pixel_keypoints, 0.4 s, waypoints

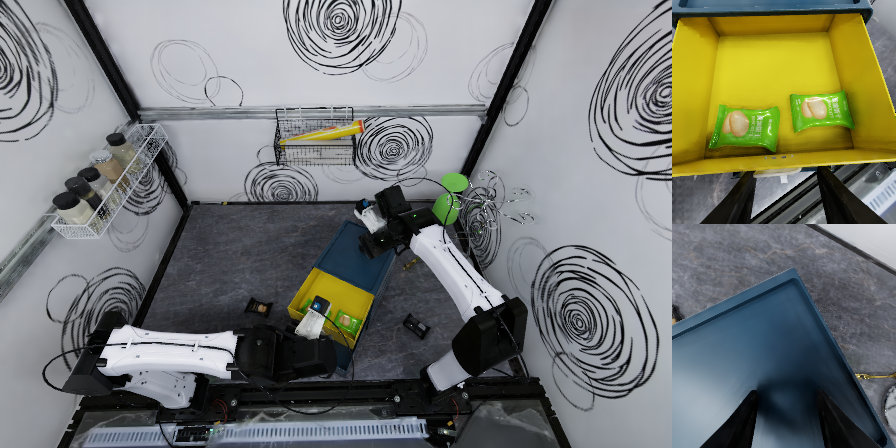R 97 58 821, -31 25 92, 82 -42 39, 52. L -42 265 691, 33 2 94, 88 36 -32, 56. Camera 884, 1 -67 -74

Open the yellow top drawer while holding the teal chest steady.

R554513491526537493543522489 L437710459479697461451667469
